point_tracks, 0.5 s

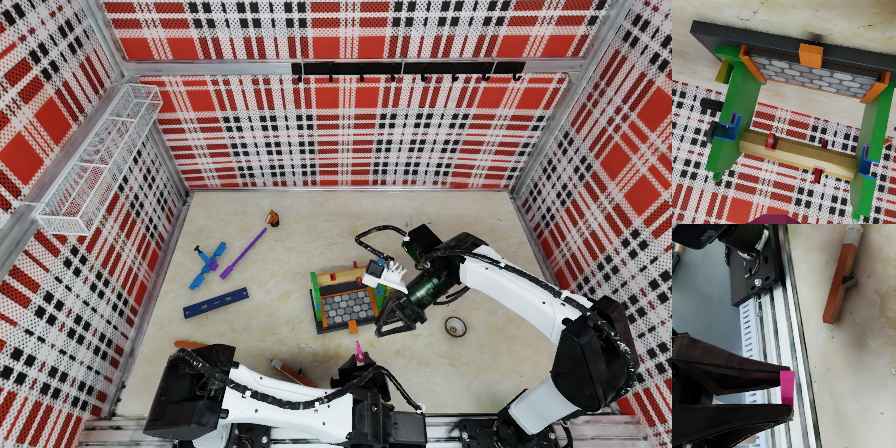R 92 209 721, -72 68 17, 11 -13 98, 41. L 51 281 727, 7 -30 95, -96 22 14, 19. Camera 886, 0 -64 -77
0: (425.6, 288.4, 0.701)
1: (381.4, 332.7, 0.691)
2: (380.9, 320.2, 0.751)
10: (360.5, 405.9, 0.613)
11: (351.3, 361.4, 0.729)
12: (369.9, 358.2, 0.724)

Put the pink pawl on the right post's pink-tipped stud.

0: (408.4, 300.0, 0.711)
1: (364.0, 344.0, 0.700)
2: (365.1, 328.9, 0.766)
10: (360.5, 405.9, 0.613)
11: (355.8, 360.6, 0.728)
12: (365.3, 359.0, 0.725)
